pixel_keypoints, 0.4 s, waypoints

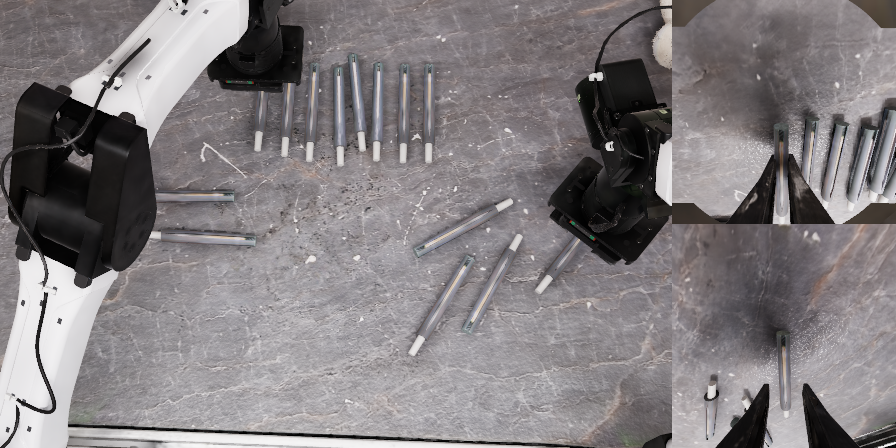R 276 12 845, 4 32 95, 75 62 -24, 34. L -88 -170 919, 0 21 98, 100 5 -1, 13. Camera 838, 0 -33 -94

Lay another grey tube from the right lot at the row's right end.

R778460534724490530766536531 L419234517437299515421298515
